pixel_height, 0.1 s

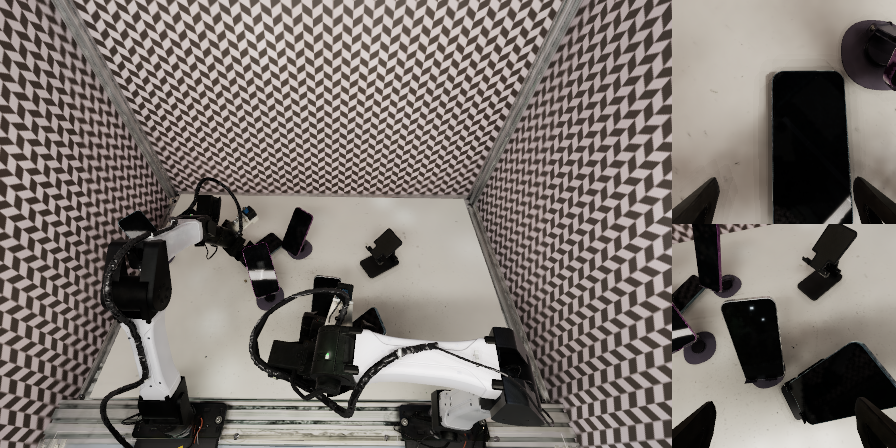R 13 655 257, 9 67 74, 98 6 -18, 98. L -278 819 578, 41 83 37, 70 -3 -71, 90. Camera 869, 1 78 63, 100 -1 0

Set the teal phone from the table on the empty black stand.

R339321214500500500499 L252244045503498502499
